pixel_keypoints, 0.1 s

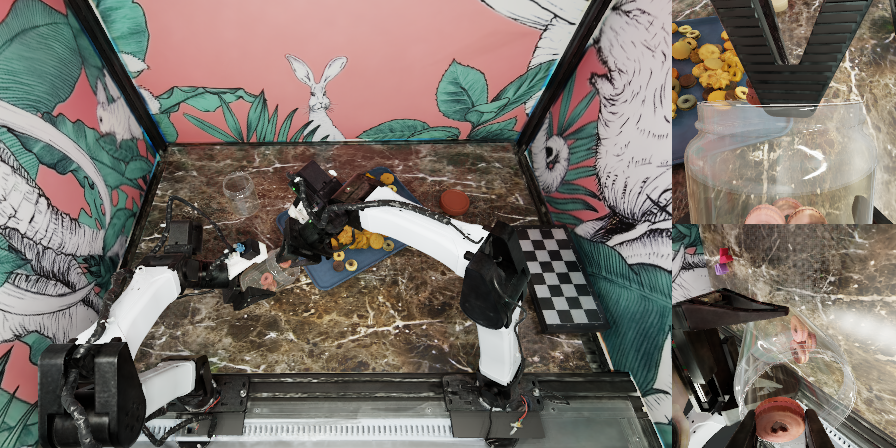R -102 74 773, -62 56 55, 77 31 55, 28. L -153 115 817, 83 11 55, 26 79 -55, 82. Camera 871, -2 -55 -83

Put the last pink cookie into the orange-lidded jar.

R480511526439554528456562522 L375575500433597514429561486
